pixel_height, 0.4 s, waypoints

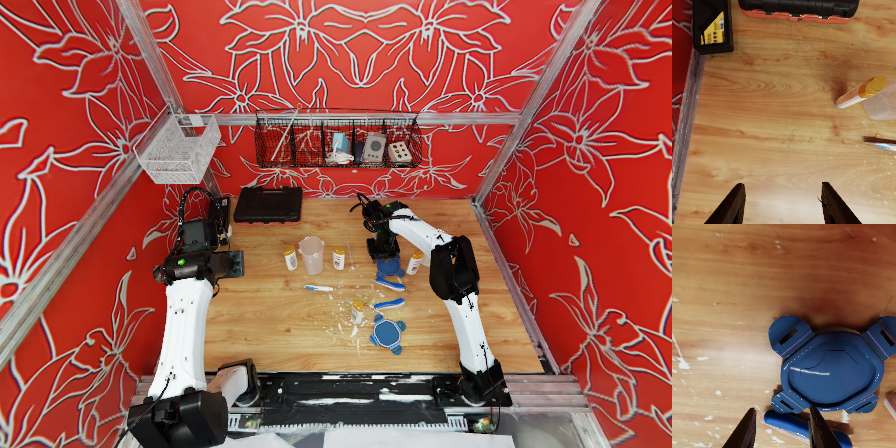R 154 820 525, -1 100 -2, 99 1 10, 37. L -289 644 400, -6 83 55, 100 1 10, 51. Camera 873, 0 76 65, 100 0 0

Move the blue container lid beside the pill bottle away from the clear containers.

R379264016502501498499 L232264229500500500501
